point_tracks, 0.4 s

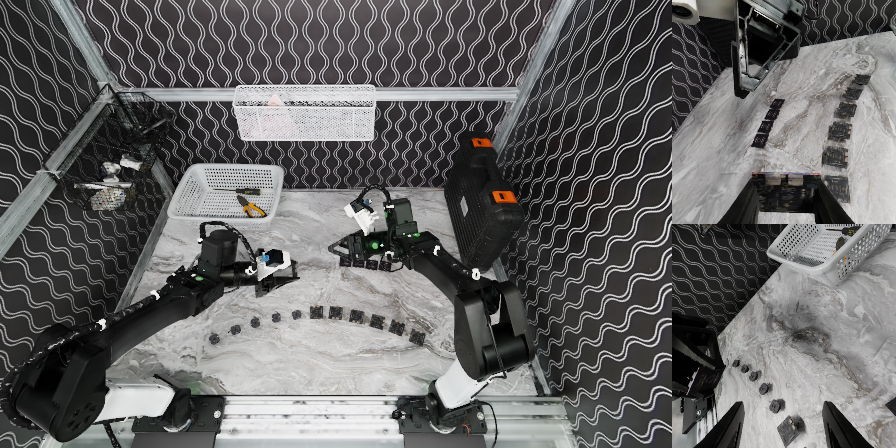R 6 57 831, -88 10 46, 45 -16 88, 56. L -107 117 790, 89 2 46, 18 90 -40, 37. Camera 879, 0 -63 -78
0: (382.4, 242.8, 0.776)
1: (331.7, 249.4, 0.798)
2: (344.7, 242.9, 0.865)
10: (242.7, 273.8, 0.734)
11: (294.1, 282.8, 0.778)
12: (291.1, 260.5, 0.801)

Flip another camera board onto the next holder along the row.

0: (377.3, 235.9, 0.808)
1: (336.5, 255.8, 0.856)
2: (350.8, 243.5, 0.914)
10: (249.7, 278.7, 0.728)
11: (292.3, 294.3, 0.798)
12: (289.7, 275.0, 0.823)
